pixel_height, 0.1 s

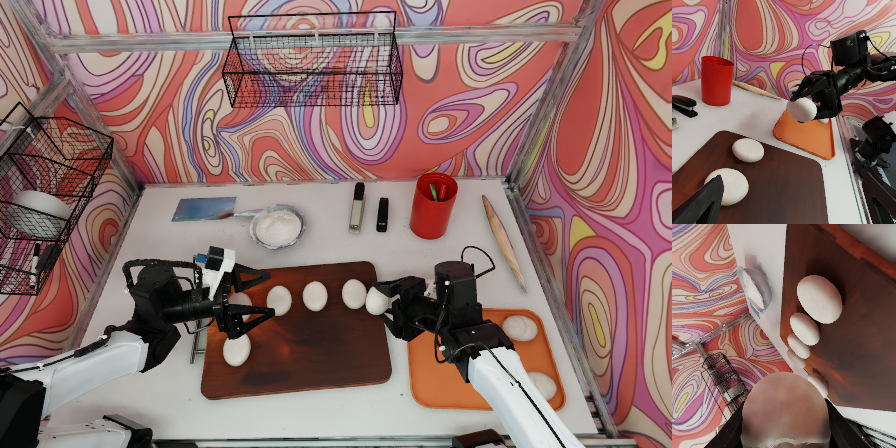R 62 688 370, -67 50 55, 10 80 -60, 53. L -157 648 362, 98 7 20, 21 -29 -93, 98. Camera 854, -3 78 63, 100 4 0

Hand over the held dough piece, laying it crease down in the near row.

R356280216524481520459 L277274245515506482499
